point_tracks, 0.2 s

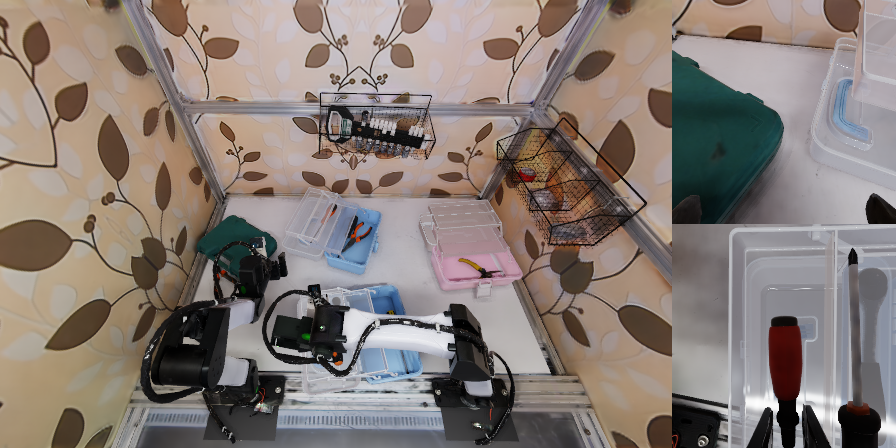R -50 281 729, -12 26 96, 99 -8 15, 13. L -225 110 929, 2 -44 90, 100 -8 -6, 93. Camera 882, 0 -64 -77
0: (319.7, 336.8, 0.614)
1: (310.5, 331.9, 0.727)
2: (323.1, 330.1, 0.731)
10: (259.2, 279.2, 0.822)
11: (285.3, 255.6, 0.926)
12: (252.2, 258.1, 0.932)

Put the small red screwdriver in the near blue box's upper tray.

0: (320.3, 335.3, 0.620)
1: (312.4, 331.2, 0.732)
2: (319.9, 330.2, 0.735)
10: (259.2, 279.2, 0.822)
11: (285.3, 255.6, 0.926)
12: (252.2, 258.0, 0.932)
